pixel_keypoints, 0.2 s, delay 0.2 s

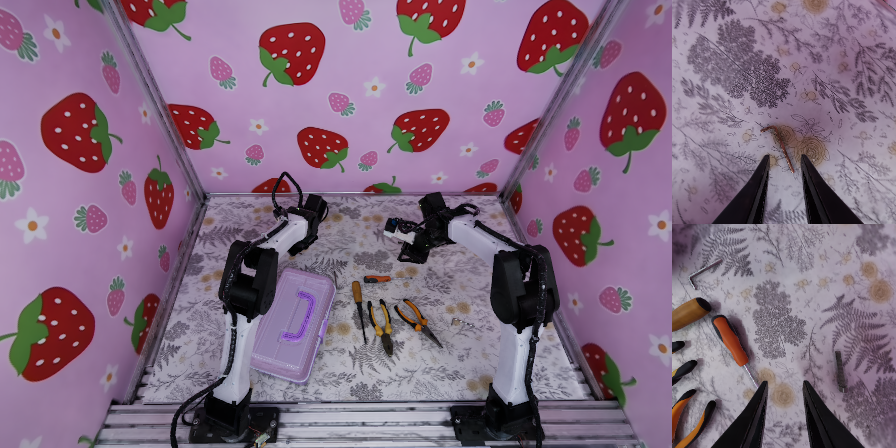R 205 91 975, -42 42 81, 41 -71 58, 37. L -136 67 1033, -32 28 91, 74 -52 42, 32. Camera 880, -1 -64 -77

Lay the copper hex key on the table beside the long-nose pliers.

R592522500564553503569536497 L464524521462530517452542521
